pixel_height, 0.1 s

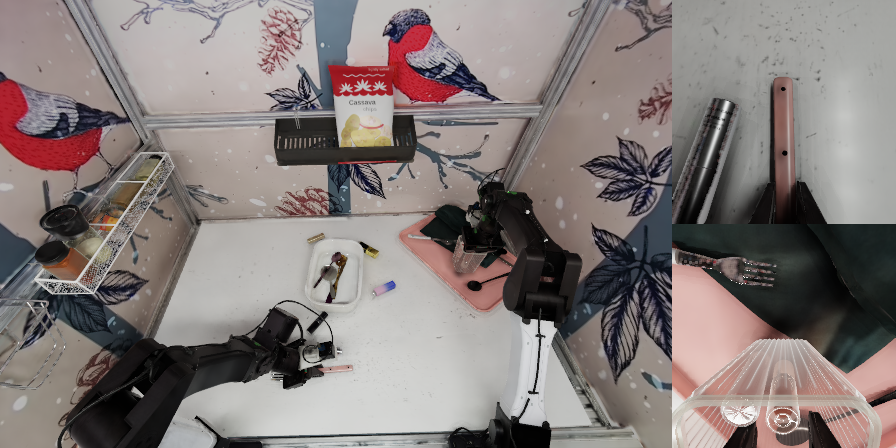R 408 727 582, 1 98 18, 100 0 -7, 30. L -61 803 258, 64 77 4, 7 0 -100, 12. Camera 817, -1 72 70, 100 2 0

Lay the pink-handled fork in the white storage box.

R476243125502500500499 L317368041499500500488
